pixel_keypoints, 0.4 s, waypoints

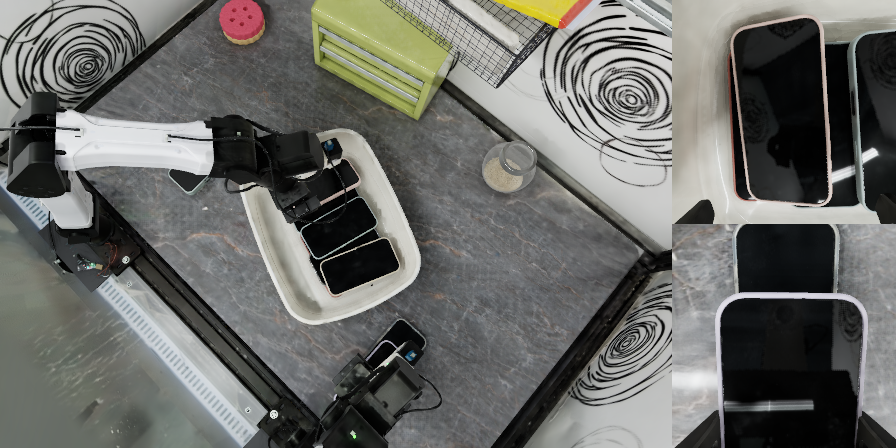R 70 286 793, 20 4 98, 72 67 -17, 75. L -69 -71 853, 30 13 95, 44 86 -25, 93. Camera 902, 0 -24 -97

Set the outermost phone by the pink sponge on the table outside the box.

R531769506524704502558753506 L437423499476479503449402498
